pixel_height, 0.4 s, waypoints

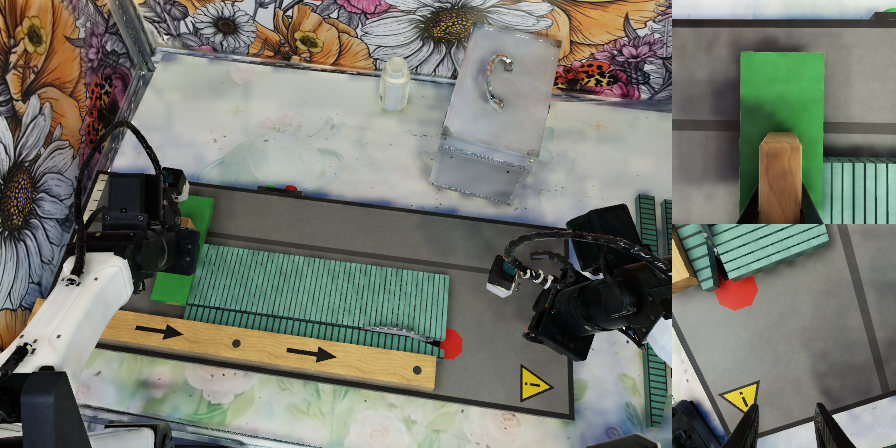R 261 758 225, -24 96 13, 48 0 88, 37. L -258 808 367, 4 89 46, 99 3 -14, 20. Camera 896, -2 89 45, 100 2 0

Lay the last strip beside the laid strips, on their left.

R536323138500500500499 L227263074491500486480
